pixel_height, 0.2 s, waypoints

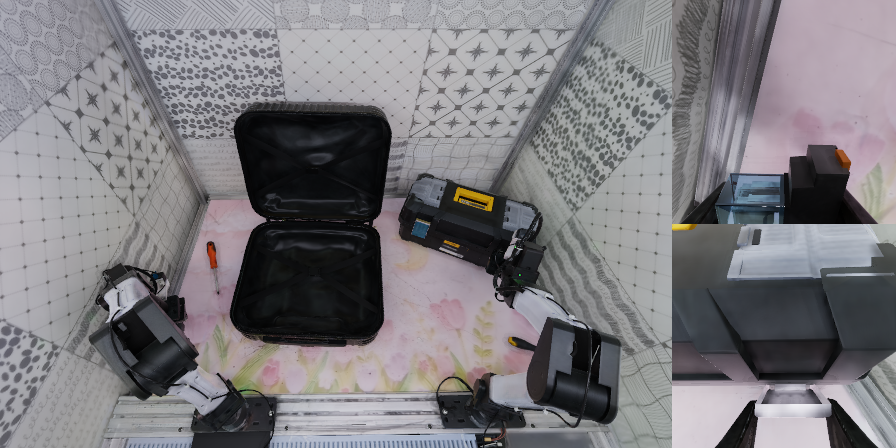R 502 766 482, 35 58 74, 91 0 -42, 46. L -460 831 318, -5 99 11, 95 1 30, 66. Camera 895, 0 78 62, 100 0 0

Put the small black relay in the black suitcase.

R502263115523501489454 L181304125501521499459
